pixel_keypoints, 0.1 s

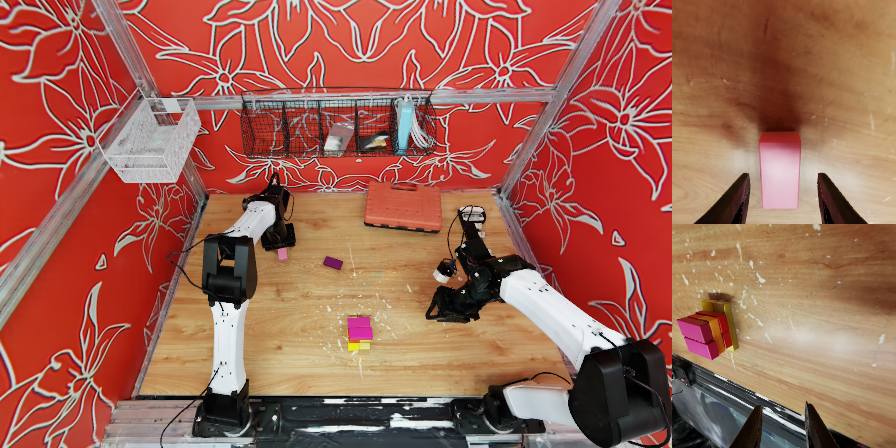R 248 231 778, -45 58 68, 90 28 34, 32. L -178 78 1021, 0 52 85, 98 -19 11, 46. Camera 869, -2 -63 -78

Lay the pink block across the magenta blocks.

R633607500591635502605640498 L441513511458536509435543508
